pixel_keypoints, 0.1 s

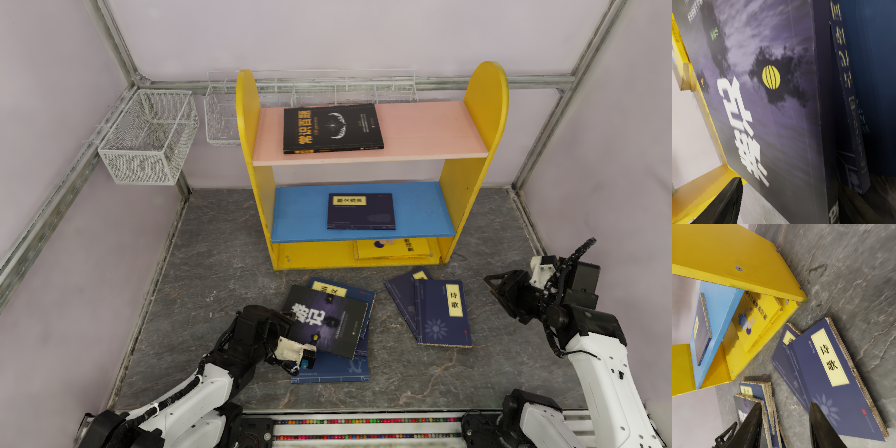R 354 139 792, -36 -13 92, 56 76 33, 34. L -121 258 875, 36 -7 93, -33 93 19, 64. Camera 872, 0 -64 -77

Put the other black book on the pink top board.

R703619500650577499661606501 L425682503447674504458628500
